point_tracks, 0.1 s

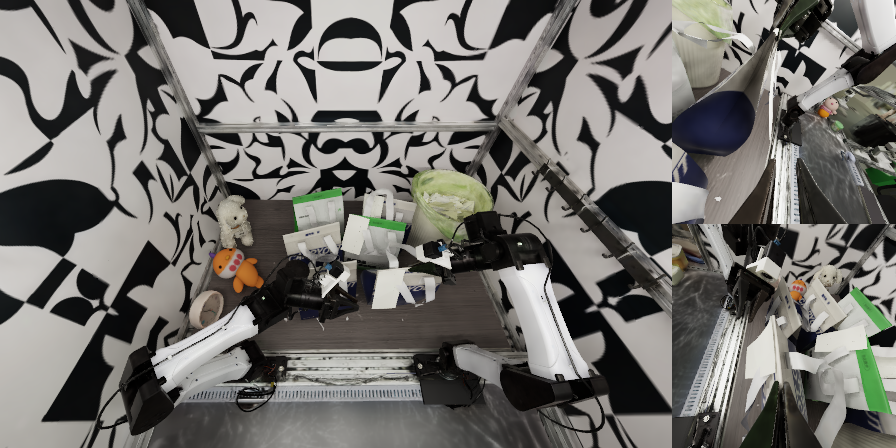R 203 114 622, -82 25 52, 1 -89 46, 5. L 46 216 638, 96 21 18, 9 38 -92, 23. Camera 893, 1 -63 -78
0: (464.0, 259.3, 0.560)
1: (414.4, 272.1, 0.616)
2: (413.1, 262.8, 0.627)
10: (309.4, 297.3, 0.617)
11: (354.4, 310.0, 0.619)
12: (352.0, 299.0, 0.658)

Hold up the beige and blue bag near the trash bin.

0: (466.5, 258.3, 0.551)
1: (415.2, 269.0, 0.608)
2: (414.3, 261.4, 0.616)
10: (311.0, 295.7, 0.616)
11: (356.7, 306.5, 0.617)
12: (354.0, 295.6, 0.655)
